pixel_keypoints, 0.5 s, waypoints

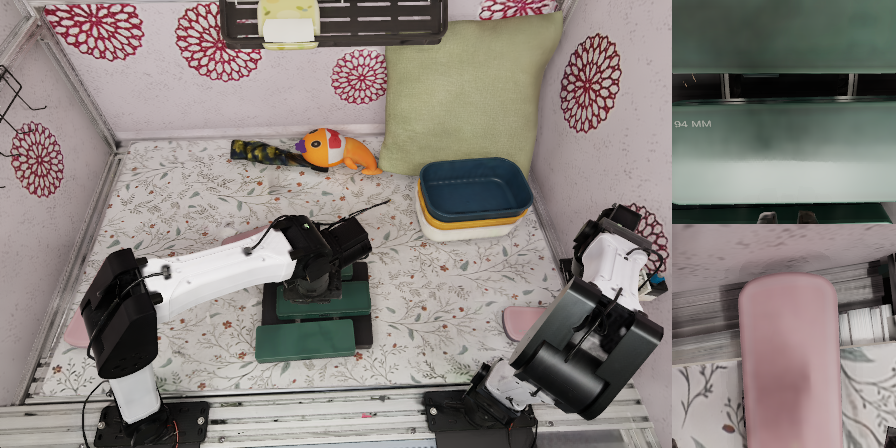R 481 158 787, 36 57 74, -12 81 -57, 93. L -43 134 794, -1 39 92, 100 -2 3, 13. Camera 838, 0 -57 -82

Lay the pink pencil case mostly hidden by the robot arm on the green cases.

R734604563711601565725682566 L394569495441594493384588504
